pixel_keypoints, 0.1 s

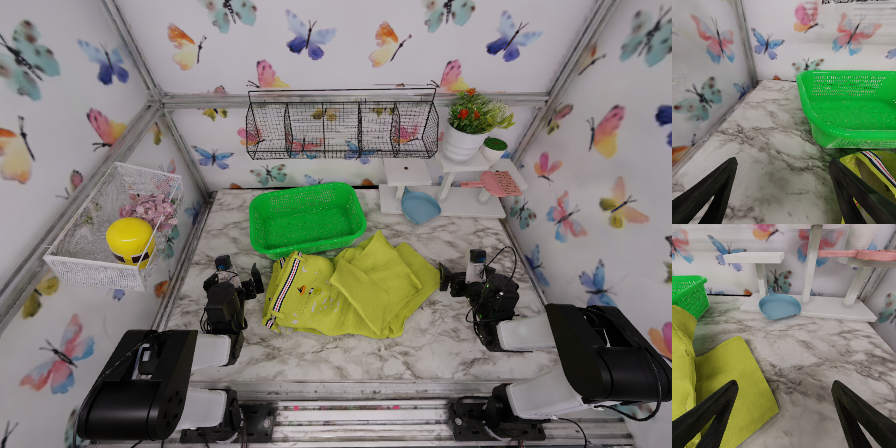R 358 125 814, -7 -52 85, 100 -7 4, 95. L -278 133 782, -21 -55 81, 98 -17 13, 96. Camera 798, 0 -63 -77

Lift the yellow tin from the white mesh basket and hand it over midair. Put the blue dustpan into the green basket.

R641605505601564505638558505 L397619483423563486380575486
